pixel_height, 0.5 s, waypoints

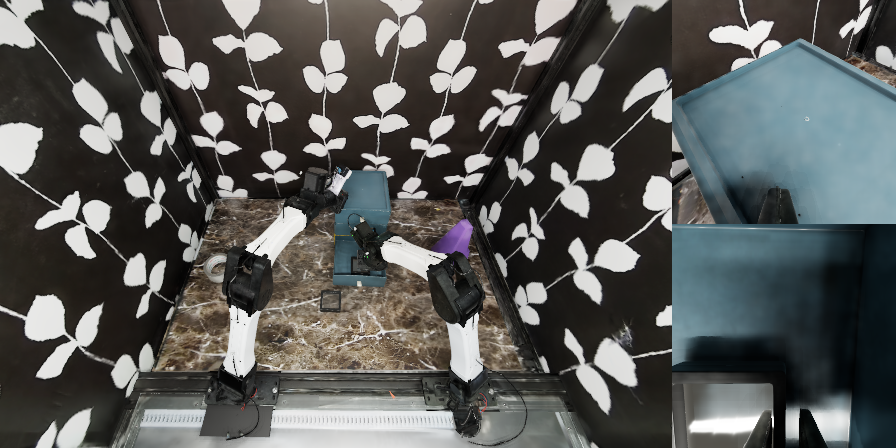R 133 873 507, 3 95 32, 100 -2 -4, 18. L 36 671 667, 60 46 66, 74 0 -67, 0. Camera 907, 1 78 62, 100 -1 0

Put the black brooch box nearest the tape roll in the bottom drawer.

R371254113502501501512 L343201209490499504500
